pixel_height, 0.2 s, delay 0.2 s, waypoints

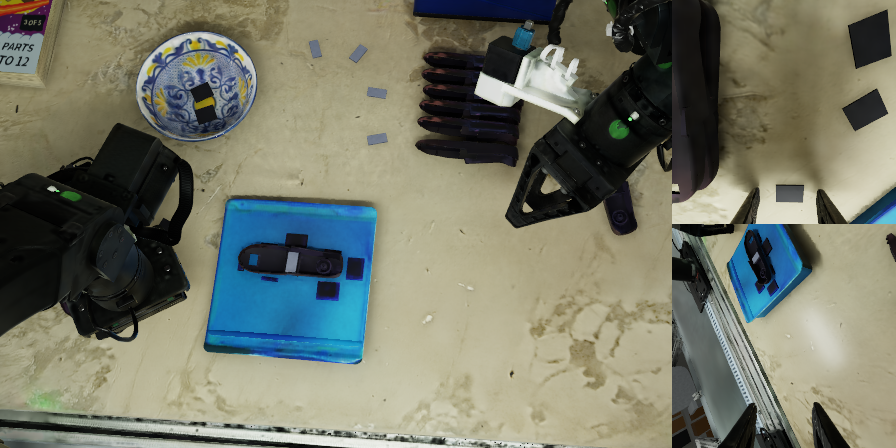R 134 722 250, -56 76 -33, 51 63 59, 39. L -217 842 197, 0 100 1, 90 0 44, 38. Camera 860, -4 95 31, 100 4 0

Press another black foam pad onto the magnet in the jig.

R531203139500500500499 L149302013499500500501
